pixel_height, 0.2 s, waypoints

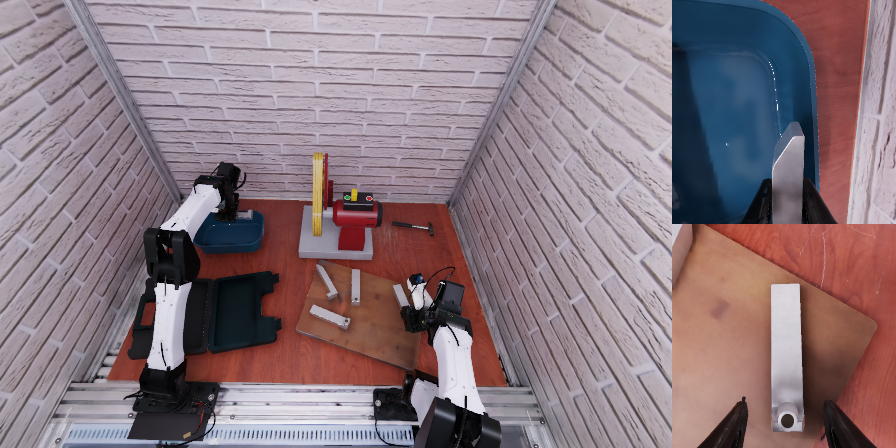R 254 814 353, -14 84 52, 97 2 23, 52. L -357 785 699, -21 90 37, 2 -38 92, 19. Camera 887, 3 76 65, 100 -3 0

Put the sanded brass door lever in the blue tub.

R411310064504500499500 L234223056493501499481
